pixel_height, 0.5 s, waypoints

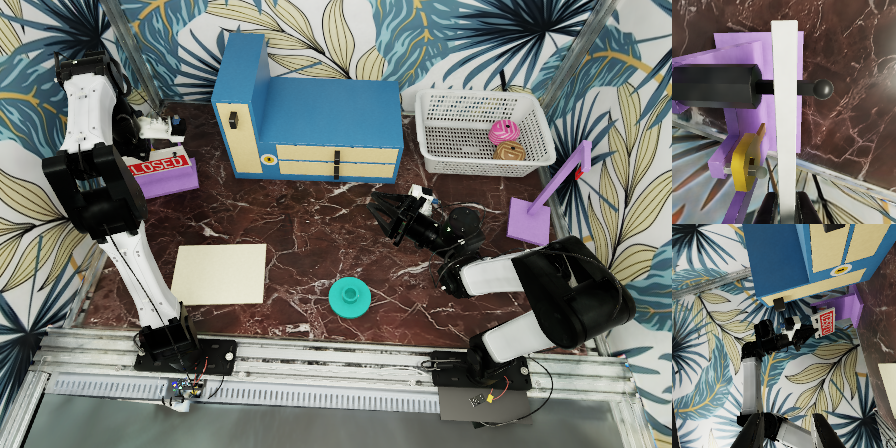R 95 660 455, -83 -5 56, -18 97 -18, 26. L -425 690 598, -5 99 13, 28 14 -95, 9. Camera 848, 2 86 52, 100 -2 0

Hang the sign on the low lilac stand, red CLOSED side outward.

R375202188500500500499 L140147179504500502515
